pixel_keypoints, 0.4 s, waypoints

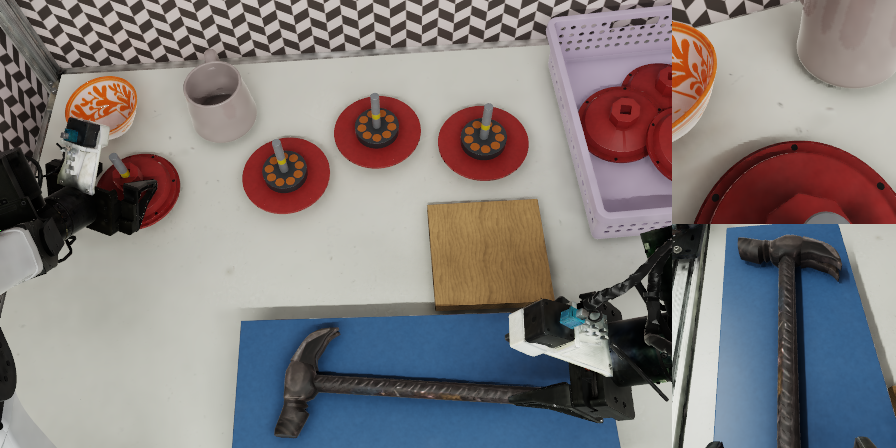R 180 139 655, -75 26 61, 7 -88 47, 54. L -300 -63 956, 38 -43 82, 92 29 -27, 90. Camera 847, -10 -46 -88

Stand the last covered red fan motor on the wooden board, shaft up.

R813687500688776498683657501 L228488500297438512280430489
